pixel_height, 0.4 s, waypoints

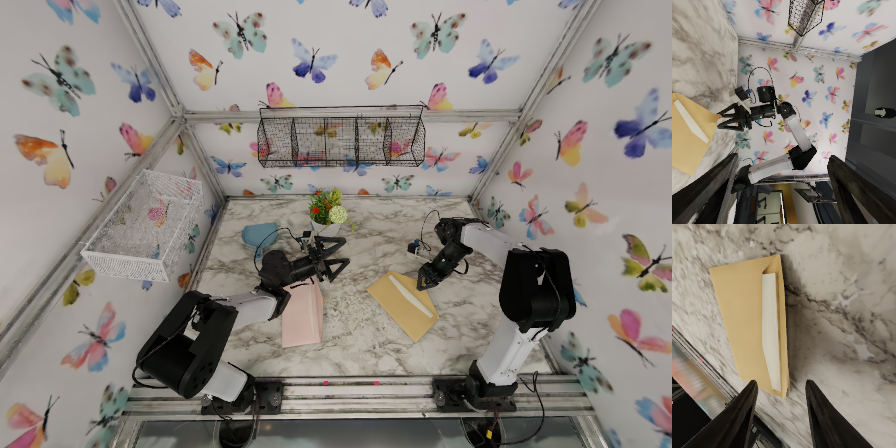R 290 736 348, -35 91 -23, 73 42 55, 48. L 16 562 358, 93 -9 37, -12 -99 6, 89. Camera 796, 0 77 63, 100 0 0

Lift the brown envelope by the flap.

R420285041505503511458 L342253234500500500500
